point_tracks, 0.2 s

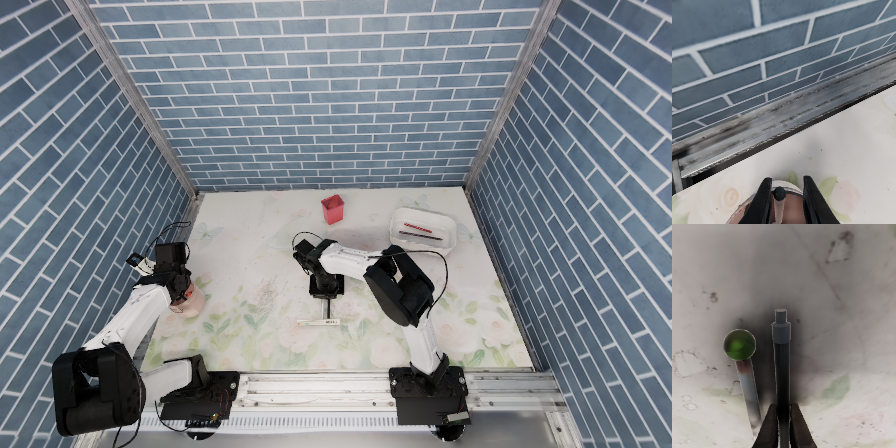R -23 232 920, 4 63 78, 100 -2 -4, 7. L -514 171 857, -63 14 76, 43 -75 50, 25. Camera 882, -3 -62 -79
0: (326.1, 278.3, 0.826)
1: (324.5, 296.2, 0.920)
2: (333.0, 296.1, 0.919)
10: (172.1, 281.8, 0.765)
11: (169.7, 274.8, 0.868)
12: (158.7, 287.7, 0.846)

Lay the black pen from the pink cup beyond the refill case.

0: (326.1, 278.3, 0.826)
1: (325.5, 296.2, 0.920)
2: (332.1, 296.1, 0.919)
10: (172.7, 284.6, 0.770)
11: (170.2, 278.6, 0.873)
12: (158.8, 291.4, 0.849)
